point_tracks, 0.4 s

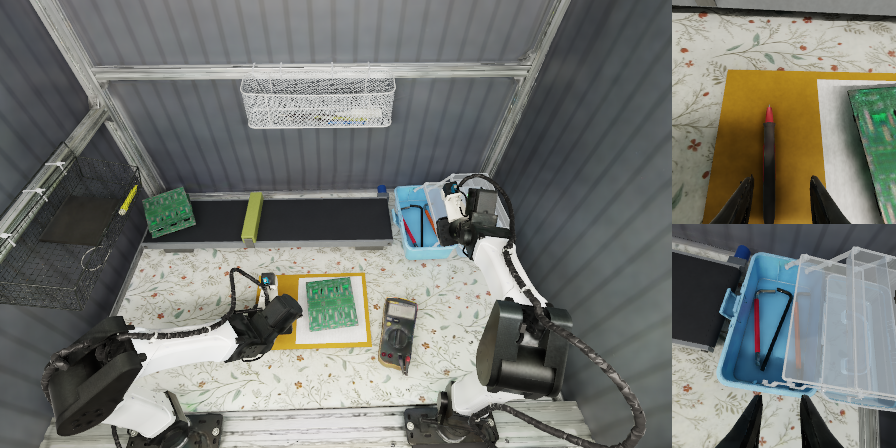R 297 3 893, -4 -12 99, 98 -22 1, 25. L -158 225 883, 0 -9 100, 100 -5 0, 37. Camera 891, -1 -63 -78
0: (466.2, 231.5, 0.774)
1: (439.1, 227.1, 0.893)
2: (455.3, 223.4, 0.893)
10: (267.0, 327.5, 0.764)
11: (287.2, 308.7, 0.883)
12: (265.5, 309.8, 0.883)

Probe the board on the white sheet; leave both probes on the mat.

0: (506.2, 212.4, 0.796)
1: (475.0, 209.8, 0.914)
2: (489.5, 208.9, 0.916)
10: (265.4, 328.0, 0.775)
11: (283.6, 308.9, 0.895)
12: (261.7, 310.4, 0.893)
